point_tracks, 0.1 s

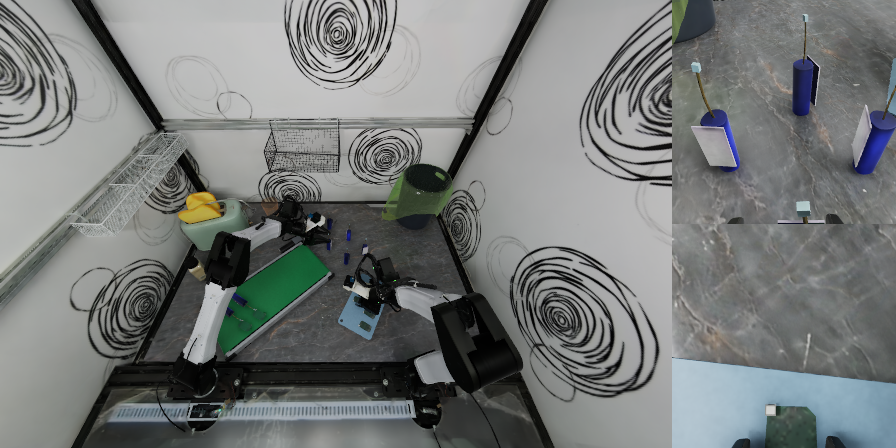R 88 275 791, -48 41 78, 37 -71 60, 36. L -37 53 900, 94 28 21, -9 77 -63, 39. Camera 801, 0 -64 -77
0: (381.2, 294.4, 0.698)
1: (357.7, 307.0, 0.774)
2: (362.5, 292.8, 0.808)
10: (298.7, 228.9, 0.875)
11: (326.1, 242.7, 0.881)
12: (327.8, 231.2, 0.919)

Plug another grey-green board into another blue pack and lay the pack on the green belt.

0: (382.0, 295.2, 0.701)
1: (358.4, 307.8, 0.777)
2: (363.2, 293.6, 0.812)
10: (299.4, 232.1, 0.888)
11: (326.2, 246.2, 0.893)
12: (327.9, 234.8, 0.933)
